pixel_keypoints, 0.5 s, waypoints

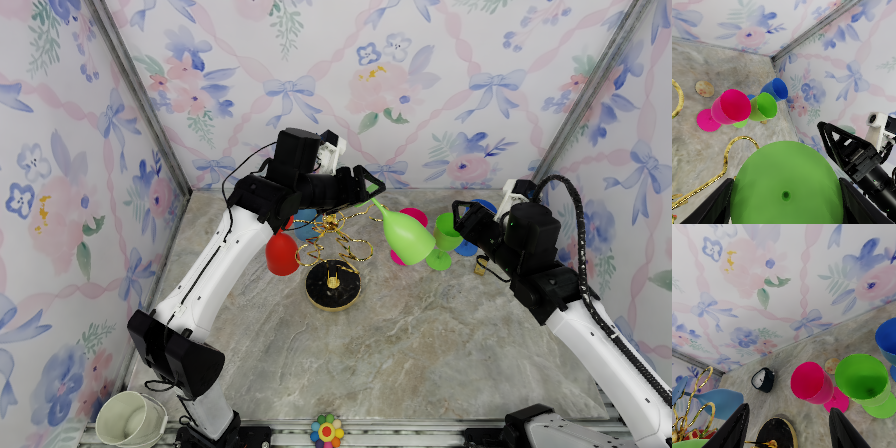R 270 -25 746, -21 -52 83, 80 39 45, 59. L 58 -62 709, 79 -4 61, 59 -20 -78, 74. Camera 902, -1 -62 -78

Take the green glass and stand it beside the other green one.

R680535467624462384642463428 L447447510512408470505460454
